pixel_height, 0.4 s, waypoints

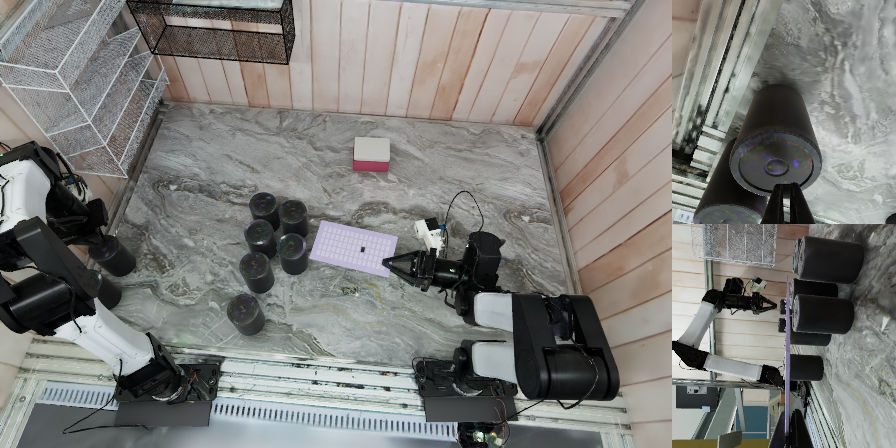R 117 747 331, -97 9 24, 11 99 8, 1. L -490 750 381, 2 100 -2, 92 -1 40, 5. Camera 871, 1 87 49, 100 -1 0

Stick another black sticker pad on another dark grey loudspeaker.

R388263124500500500499 L098241122501500501495
